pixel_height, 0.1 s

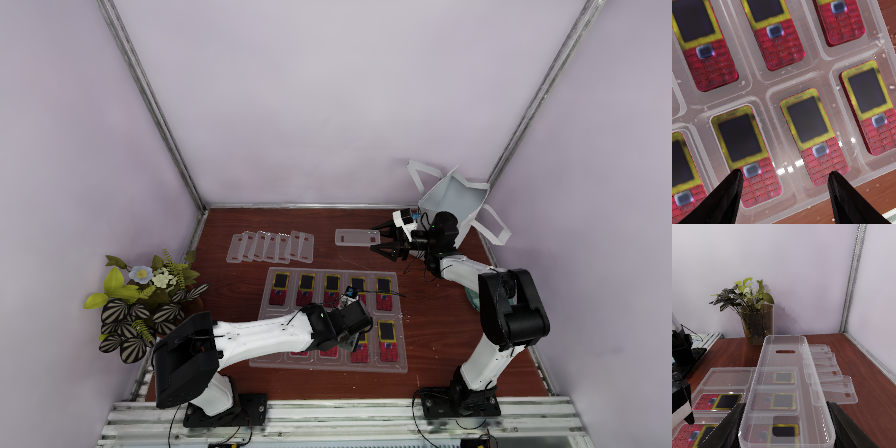R 128 644 497, -100 1 3, 3 3 100, 54. L 47 805 299, 25 89 38, 91 -8 -40, 62. Camera 903, 2 76 65, 100 -3 0

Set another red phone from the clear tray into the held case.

R375239258500500500459 L355332099505475495499
